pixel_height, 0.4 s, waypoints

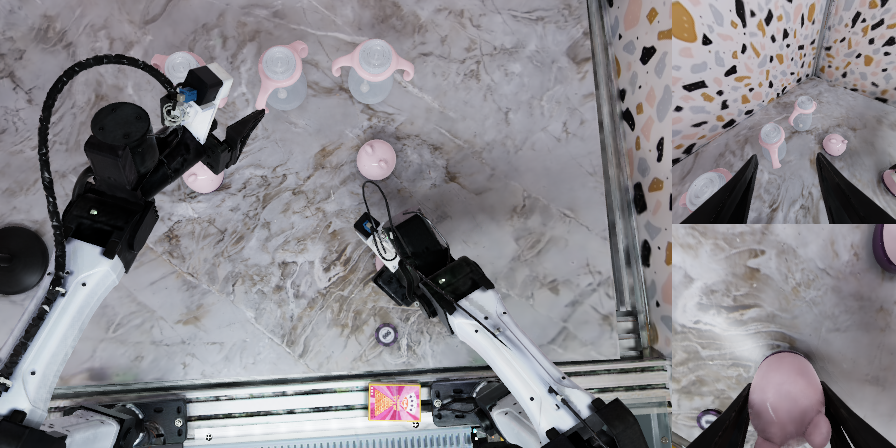R 115 908 27, -18 97 15, 66 1 75, 66. L -120 698 235, 63 38 68, 74 -1 -67, 58. Camera 943, 1 99 10, 100 -1 0

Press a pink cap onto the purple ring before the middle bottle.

R399264034499500498489 L214146246493501503500
